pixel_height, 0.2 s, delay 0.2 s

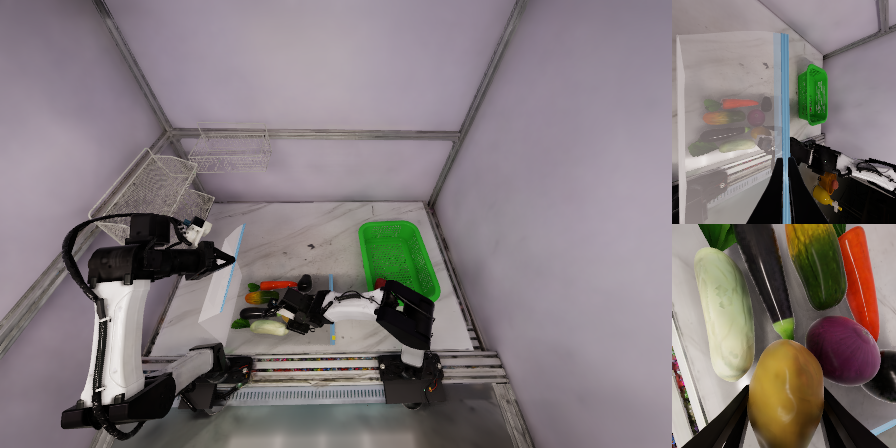R -125 862 275, -39 90 20, 25 -11 96, 62. L -272 561 322, 59 68 43, 75 -67 3, 3. Camera 911, 1 78 63, 100 -2 0

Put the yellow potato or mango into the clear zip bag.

R297319039501499500510 L229261352501500500497
